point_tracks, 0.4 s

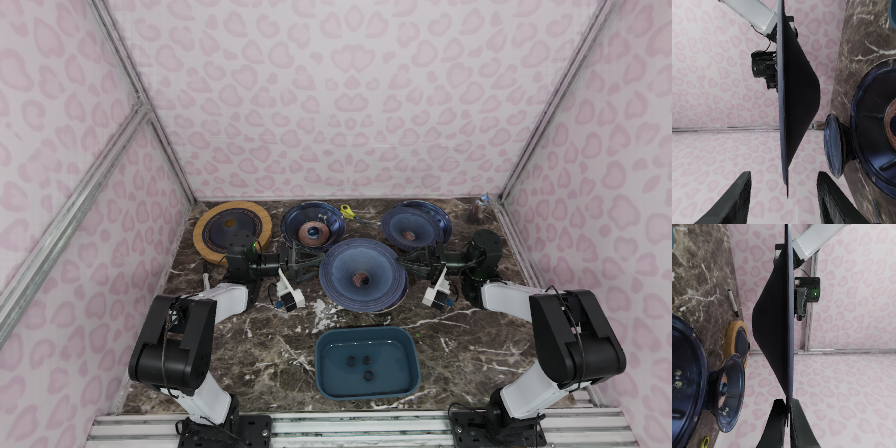R 157 91 795, -100 -3 2, 0 -64 -76, 2. L -37 92 792, 100 -5 4, 0 63 77, 49. Camera 906, 0 -64 -77
0: (451.8, 263.4, 0.792)
1: (400.7, 264.4, 0.803)
2: (402.1, 259.3, 0.787)
10: (269.8, 265.2, 0.787)
11: (320.9, 269.9, 0.819)
12: (319.8, 254.3, 0.765)

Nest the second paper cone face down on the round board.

0: (451.8, 263.4, 0.792)
1: (400.8, 264.2, 0.803)
2: (402.1, 259.5, 0.787)
10: (274.7, 263.7, 0.791)
11: (325.3, 268.7, 0.823)
12: (324.6, 252.4, 0.770)
